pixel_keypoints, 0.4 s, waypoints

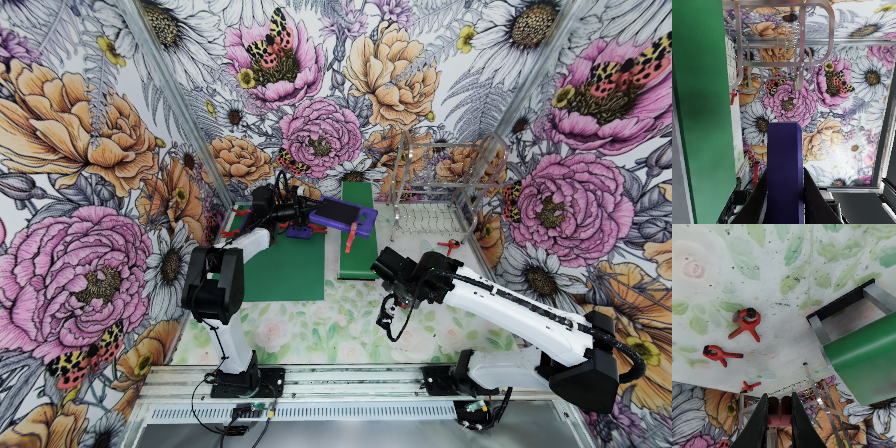R 182 185 642, 7 29 95, -82 -53 23, 18. L -49 -57 732, 97 -17 16, 1 -64 -76, 22. Camera 796, 0 -65 -76

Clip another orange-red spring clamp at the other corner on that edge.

R554592474544589490538583478 L449483500485472511486478489
